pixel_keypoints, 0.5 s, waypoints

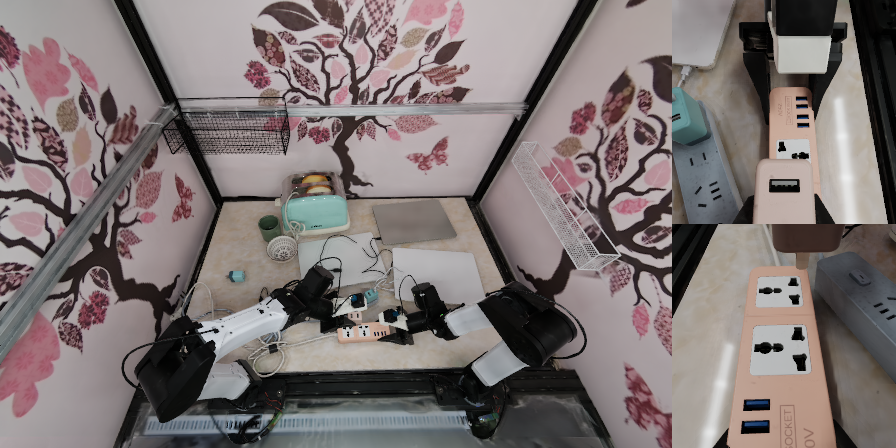R 137 332 840, -85 37 37, -5 -76 65, 48. L 43 272 778, 73 41 54, 4 77 -64, 26. Camera 877, -1 -64 -77

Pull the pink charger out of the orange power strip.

R582646495548683485543638505 L463606495487636519487626499
